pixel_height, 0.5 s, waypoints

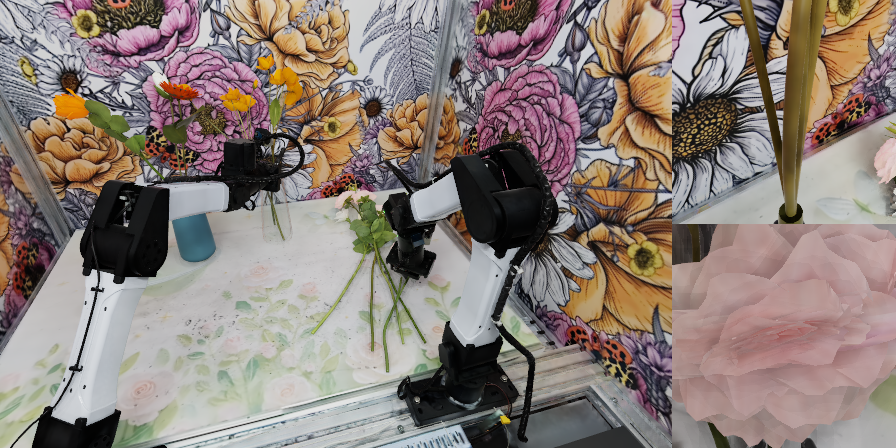R 190 609 644, 17 95 26, 85 -1 -53, 17. L -167 416 855, 25 24 94, 96 4 -27, 4. Camera 633, 0 57 82, 100 0 0

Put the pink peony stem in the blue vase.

R411277024500500500483 L274171214499500500496
